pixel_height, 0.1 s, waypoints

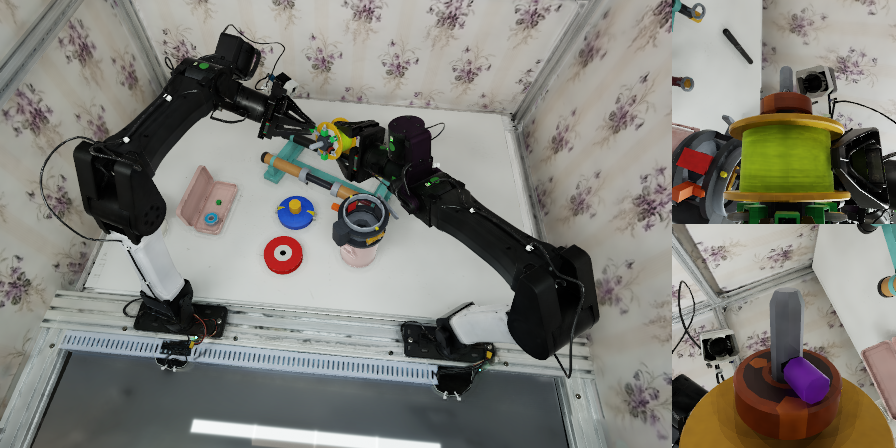R 19 559 519, -69 25 68, -4 92 -39, 60. L -47 540 537, 93 35 -13, 36 -93 4, 10. Camera 839, 2 87 50, 100 -2 0

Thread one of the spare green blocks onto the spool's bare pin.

R339140280500500500493 L309128298501500500493
